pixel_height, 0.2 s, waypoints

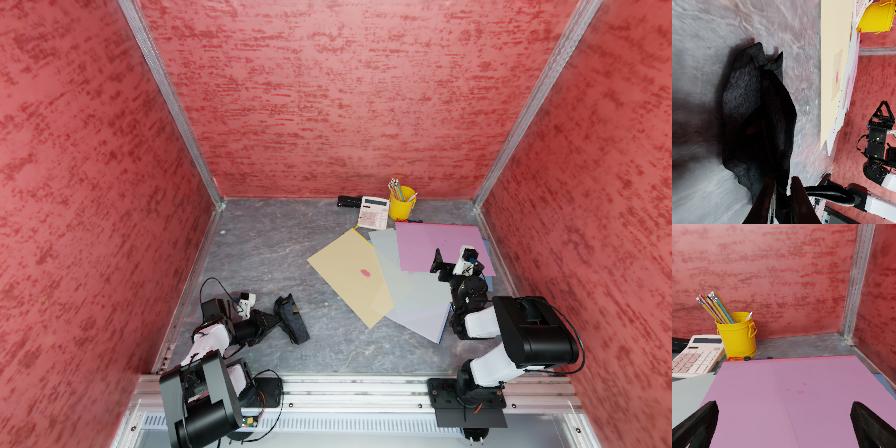R 385 749 493, 11 4 99, 99 3 -11, 91. L -173 845 311, 72 52 46, 46 -86 24, 9. Camera 897, 1 77 64, 100 -1 0

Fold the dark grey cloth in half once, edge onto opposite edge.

R453254148 L277320053500500500491
